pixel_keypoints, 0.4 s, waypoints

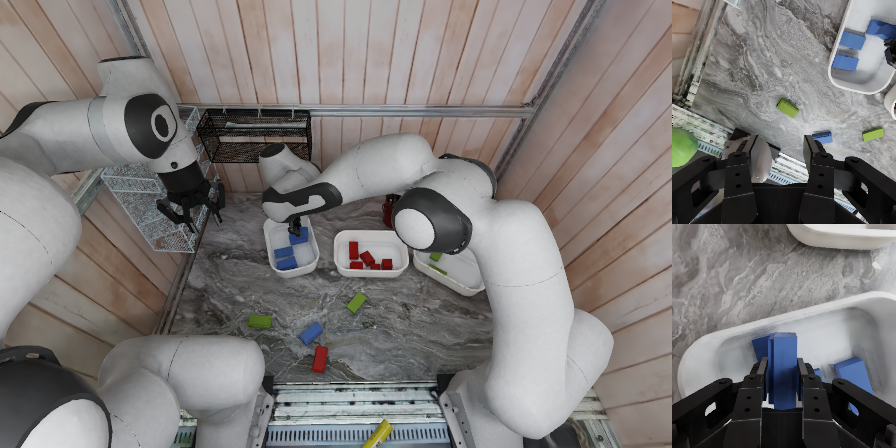R -130 18 1006, 10 63 77, 3 77 -64, 22. L -293 -3 663, 9 75 65, 87 -38 32, 40. Camera 879, 0 -63 -77

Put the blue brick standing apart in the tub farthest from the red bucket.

R454480522463510514462518526 L348431501382493499358506502
